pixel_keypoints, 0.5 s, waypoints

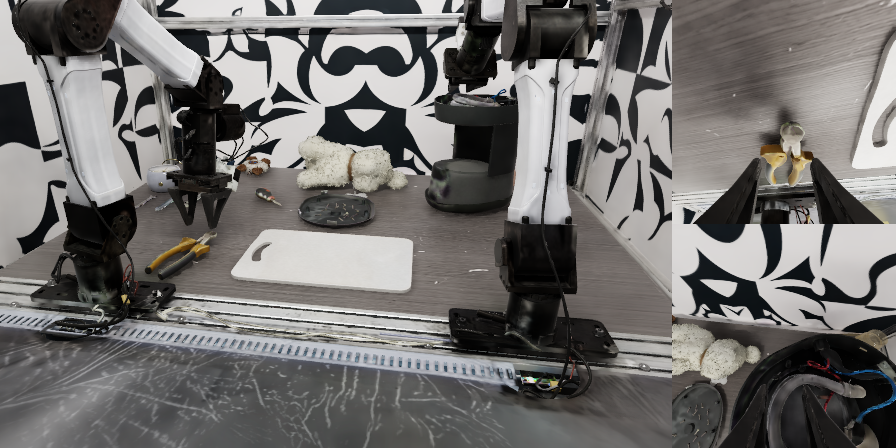R 270 -299 1022, 1 28 96, 100 1 -1, 32. L -253 -8 877, -5 97 25, 93 14 -34, 46. Camera 393, 0 -92 -39

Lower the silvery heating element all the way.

R641206478616267478637268477 L364398500381498499350490501
